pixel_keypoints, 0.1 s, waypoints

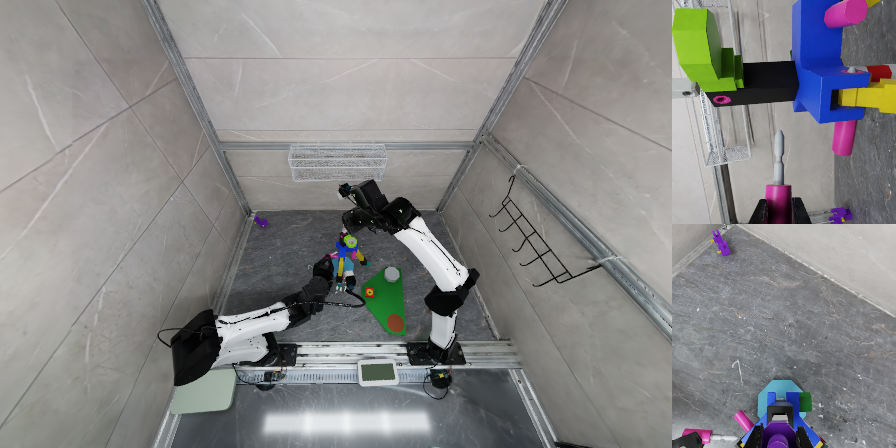R 38 -15 723, -43 3 90, 79 -46 40, 19. L -31 131 770, 19 -65 74, -8 74 67, 13. Camera 910, 0 -65 -76

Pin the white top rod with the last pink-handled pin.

R530491501508495505513492495 L485583491491541476491536486
